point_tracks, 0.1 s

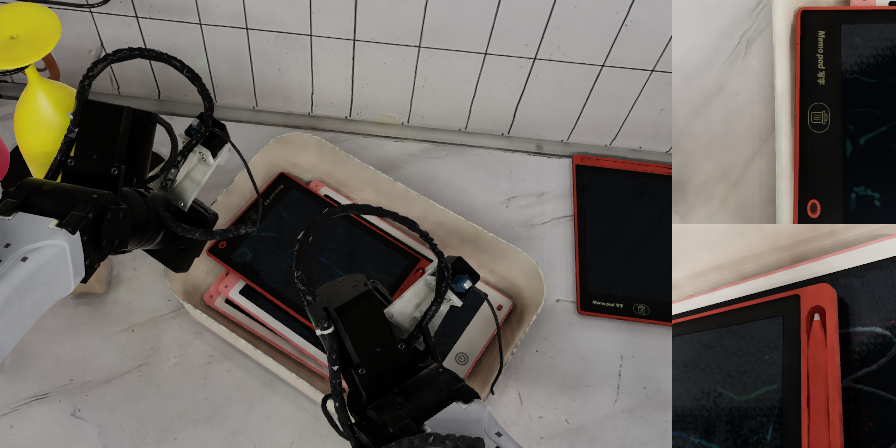R 49 93 788, 6 -29 96, 69 70 17, 45. L -152 -2 799, 30 2 95, 82 51 -27, 3. Camera 766, 1 -51 -86
0: (381.1, 361.3, 0.673)
1: (360.3, 289.2, 0.783)
2: (401.0, 329.6, 0.793)
10: (136.6, 219.3, 0.684)
11: (206.2, 227.2, 0.796)
12: (189.8, 216.4, 0.802)

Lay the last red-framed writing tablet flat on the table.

0: (377.8, 354.7, 0.655)
1: (348.2, 275.7, 0.758)
2: (386.9, 316.6, 0.776)
10: (142.9, 221.6, 0.684)
11: (213.3, 229.0, 0.794)
12: (199.5, 219.7, 0.800)
